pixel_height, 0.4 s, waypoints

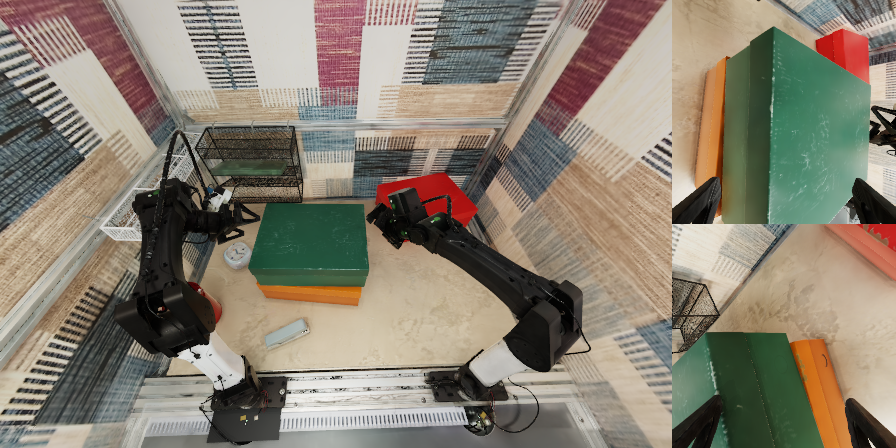R 131 576 459, -31 72 62, 71 61 -35, 91. L -265 519 416, 64 65 40, 71 -70 0, 93. Camera 796, -1 78 63, 100 1 0

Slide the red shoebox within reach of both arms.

R412211196495556507501 L243226281495493512500
